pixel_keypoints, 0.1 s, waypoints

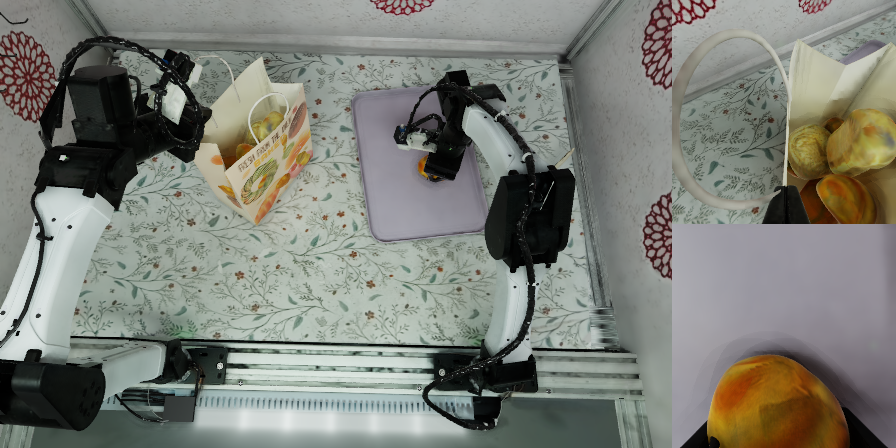R 234 -134 935, -1 30 95, 34 -89 29, 64. L -219 -181 679, 42 -47 78, 84 53 -13, 2. Camera 874, 1 -29 -96

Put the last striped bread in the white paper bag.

R618358452597423459607378458 L313371500372341501365334500
